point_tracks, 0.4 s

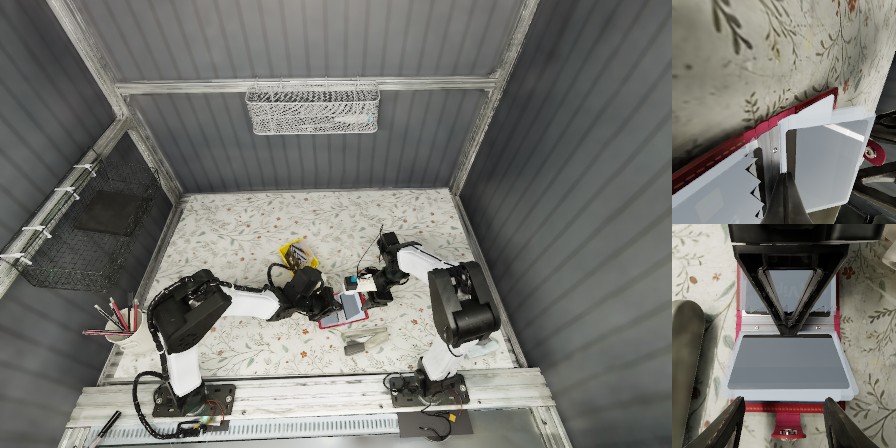R 81 229 897, -53 63 57, -23 -75 62, 54. L 10 259 913, 73 29 61, 64 -59 -49, 0. Camera 886, -1 -63 -78
0: (387.1, 278.1, 0.829)
1: (366.0, 309.9, 0.874)
2: (359.1, 287.9, 0.920)
10: (308.8, 302.2, 0.839)
11: (341.3, 305.5, 0.908)
12: (337.2, 308.4, 0.918)

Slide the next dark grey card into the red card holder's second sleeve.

0: (385.9, 278.1, 0.830)
1: (364.3, 310.0, 0.874)
2: (357.4, 287.7, 0.920)
10: (310.5, 302.8, 0.845)
11: (342.4, 306.2, 0.915)
12: (338.2, 309.1, 0.924)
